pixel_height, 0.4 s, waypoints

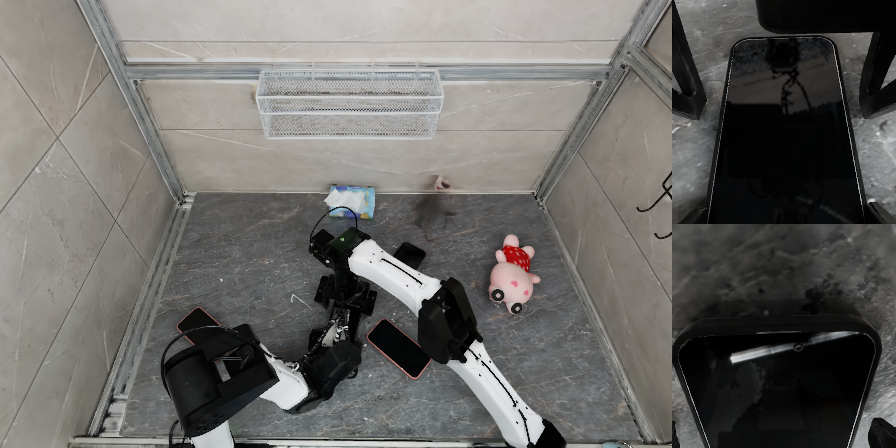R 22 878 442, -1 100 -9, 96 -2 -28, 91. L 7 887 375, 21 57 79, 97 0 -26, 74. Camera 899, 0 77 63, 100 0 0

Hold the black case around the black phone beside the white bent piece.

R346313005500500500500 L339337009498500502482
